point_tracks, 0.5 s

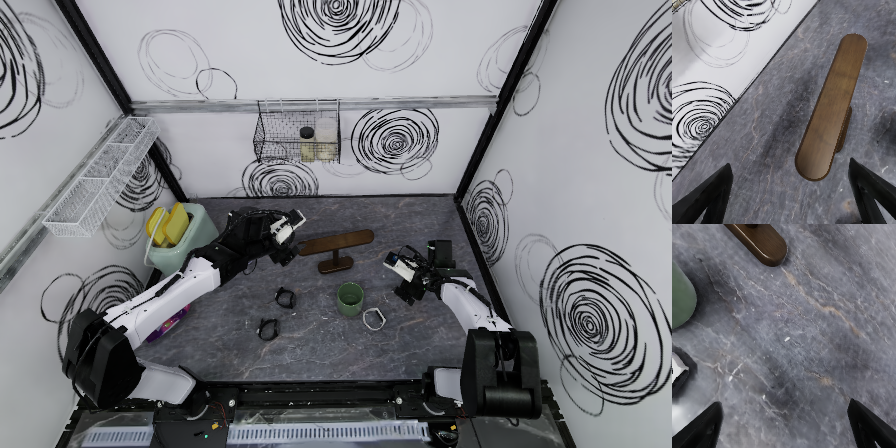R 204 166 890, -35 14 93, 53 -78 32, 92. L -123 31 819, 52 -18 84, 60 77 -21, 86. Camera 882, 0 -65 -76
0: (427.9, 279.7, 0.778)
1: (394.2, 294.2, 0.872)
2: (411.1, 263.3, 0.908)
10: (261.0, 245.0, 0.719)
11: (303.2, 249.7, 0.808)
12: (281.6, 220.4, 0.830)

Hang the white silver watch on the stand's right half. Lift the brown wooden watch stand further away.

0: (420.4, 280.8, 0.786)
1: (396.9, 320.0, 0.816)
2: (384.4, 284.8, 0.886)
10: (285.3, 236.3, 0.768)
11: (318.2, 258.0, 0.846)
12: (311.0, 225.0, 0.882)
